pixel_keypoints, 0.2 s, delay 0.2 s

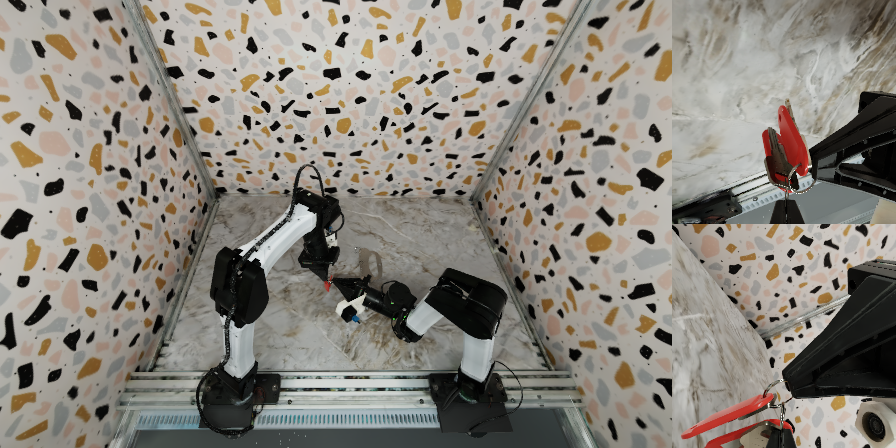R 1 167 810, -90 -39 21, 26 -85 -46, 2. L -32 149 791, 17 82 55, 94 3 -33, 2. Camera 874, 3 -64 -76

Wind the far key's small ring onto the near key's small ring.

R540604496500590505500585512 L480529500490579503486578499
